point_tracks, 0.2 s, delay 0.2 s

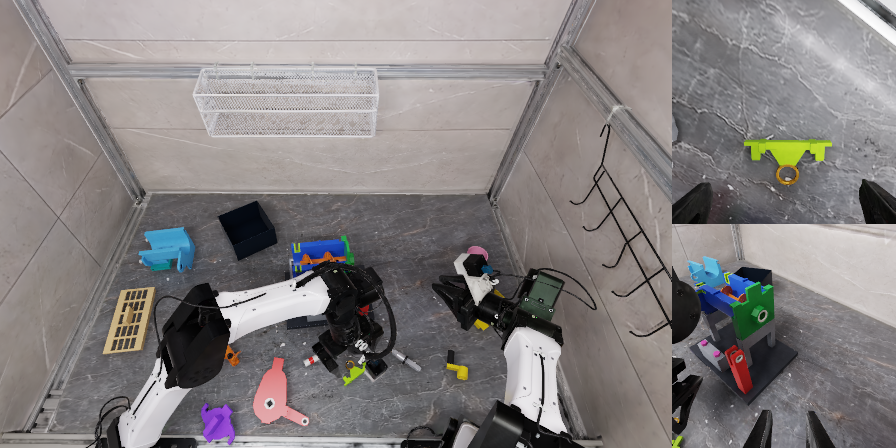R 219 126 768, -68 -32 66, 70 -54 46, 22. L 39 295 812, 22 82 53, -81 45 -37, 94. Camera 873, 0 -65 -76
0: (497.9, 312.6, 0.689)
1: (435.9, 291.0, 0.758)
2: (447.6, 278.5, 0.777)
10: (342.4, 321.5, 0.748)
11: (332.6, 374.3, 0.791)
12: (373.7, 343.7, 0.833)

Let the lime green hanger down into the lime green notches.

0: (497.7, 310.3, 0.687)
1: (434.8, 288.5, 0.751)
2: (445.8, 275.6, 0.770)
10: (342.7, 322.6, 0.747)
11: (332.4, 375.3, 0.790)
12: (373.8, 344.9, 0.832)
